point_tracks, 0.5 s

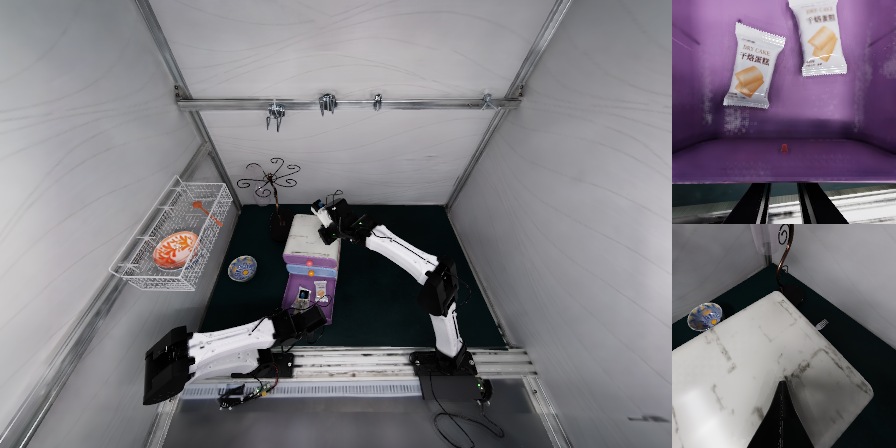R -52 23 840, -53 3 85, 70 -55 46, 0. L -116 362 809, 5 28 96, 99 9 -8, 23. Camera 903, 0 -64 -77
0: (339.6, 229.7, 0.738)
1: (320.4, 231.6, 0.835)
2: (324.2, 228.6, 0.844)
10: (296.7, 329.0, 0.694)
11: (309.9, 324.1, 0.807)
12: (298.2, 322.6, 0.811)

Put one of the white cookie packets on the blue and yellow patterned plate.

0: (339.6, 230.8, 0.743)
1: (320.9, 233.3, 0.841)
2: (324.7, 230.3, 0.850)
10: (295.2, 329.4, 0.689)
11: (310.1, 324.2, 0.803)
12: (292.5, 322.0, 0.805)
